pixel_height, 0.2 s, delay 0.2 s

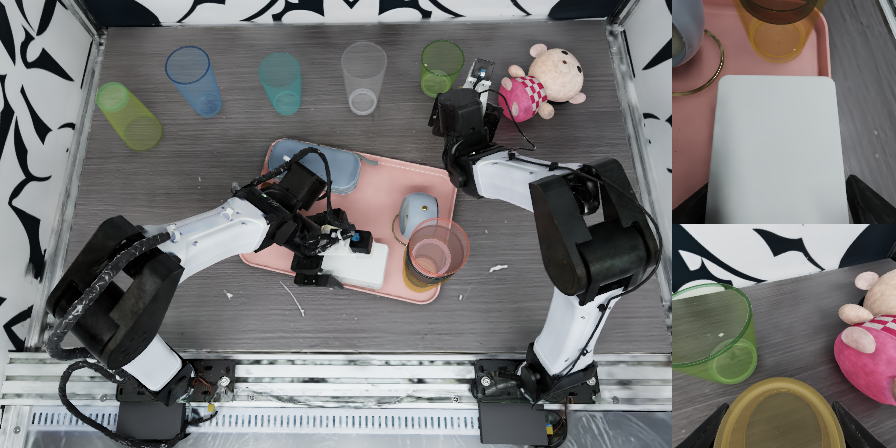R 221 802 502, 23 51 83, 96 0 -26, 69. L -18 841 204, 58 79 -19, -22 -7 -97, 88. Camera 873, -3 95 31, 100 3 0

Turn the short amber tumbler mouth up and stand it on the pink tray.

R467101116486498532494 L344239110497489482499
